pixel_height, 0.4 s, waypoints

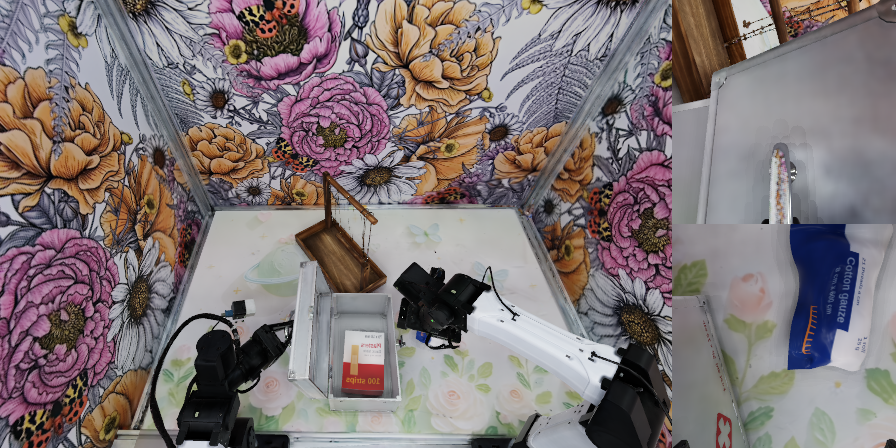R 189 749 314, 3 96 26, 96 4 -26, 88. L -114 693 288, 66 27 70, 40 -92 -3, 8. Camera 892, -2 77 64, 100 3 0

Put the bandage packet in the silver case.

R438318129502508493506 L292327200500500500492
